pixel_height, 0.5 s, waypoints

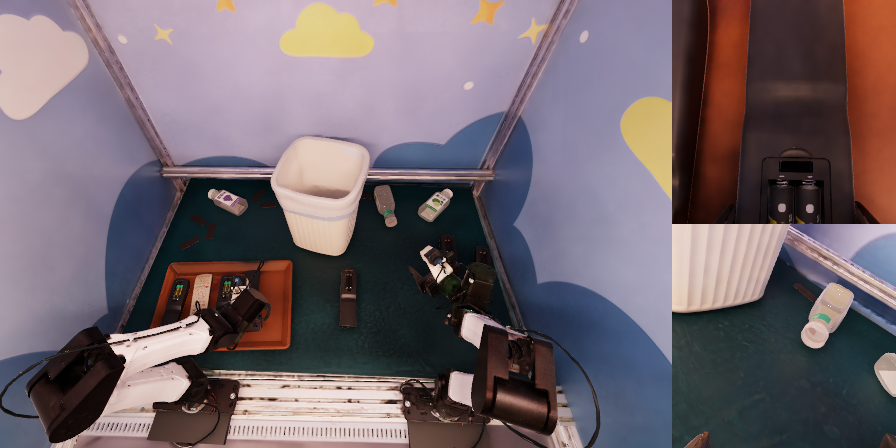R 241 766 453, -44 30 85, 80 -31 52, 78. L -267 874 349, -7 82 56, 99 2 10, 50. Camera 895, -1 79 61, 100 1 0

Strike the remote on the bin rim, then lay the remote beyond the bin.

R399245227546450475501 L250298093515525518457
